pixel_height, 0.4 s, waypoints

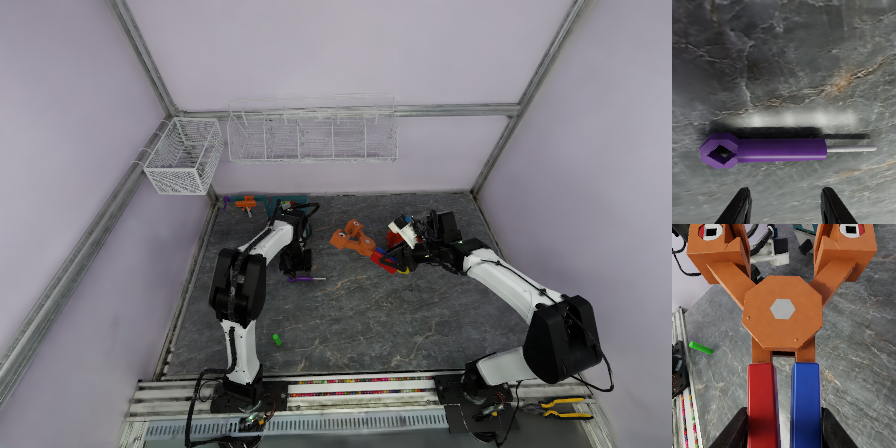R 150 692 429, -83 52 19, 47 47 75, 40. L -116 822 442, 13 99 -10, 99 -13 7, 44. Camera 873, 0 78 63, 100 0 0

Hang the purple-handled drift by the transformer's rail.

R383271167512456491460 L301273053487394510499
